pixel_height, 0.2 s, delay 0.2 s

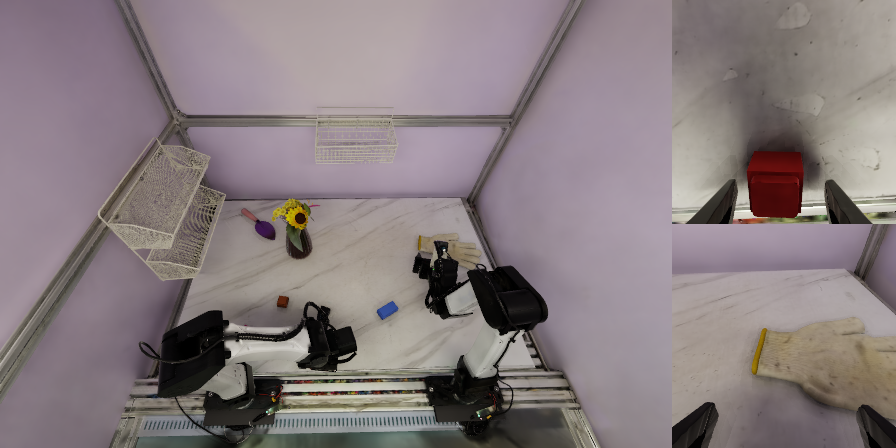R 353 830 536, 18 35 92, 98 -5 -17, 93. L -41 866 208, -1 99 13, 100 2 -8, 57. Camera 890, 1 77 64, 100 -1 0

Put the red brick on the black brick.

L318359020500501500497
